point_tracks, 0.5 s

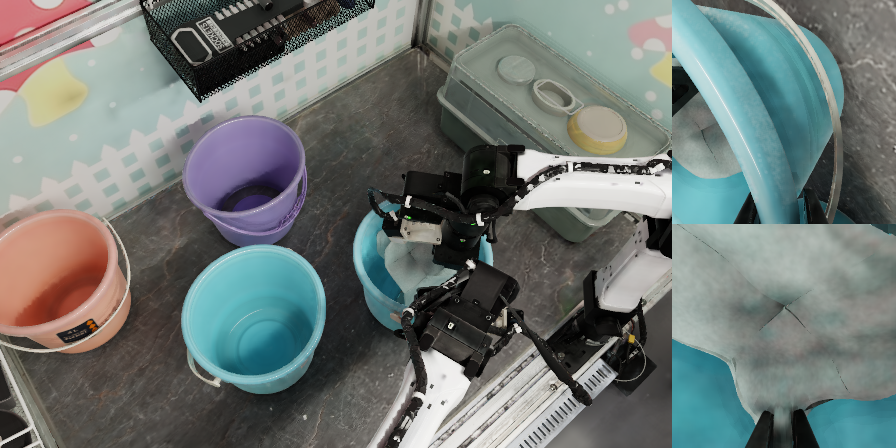R 186 53 917, -2 43 90, 22 -88 42, 9. L 144 135 845, -2 -4 100, 3 100 4, 17. Camera 962, 0 -52 -86
0: (464.3, 224.7, 0.809)
1: (446.8, 263.5, 0.911)
2: (449.0, 247.9, 0.923)
10: (447.4, 330.9, 0.725)
11: (430.3, 324.5, 0.846)
12: (429.7, 300.4, 0.844)

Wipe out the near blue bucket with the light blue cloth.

0: (456.4, 225.2, 0.815)
1: (432.9, 262.8, 0.916)
2: (433.1, 251.9, 0.926)
10: (447.4, 330.9, 0.725)
11: (430.1, 320.0, 0.846)
12: (429.8, 304.9, 0.845)
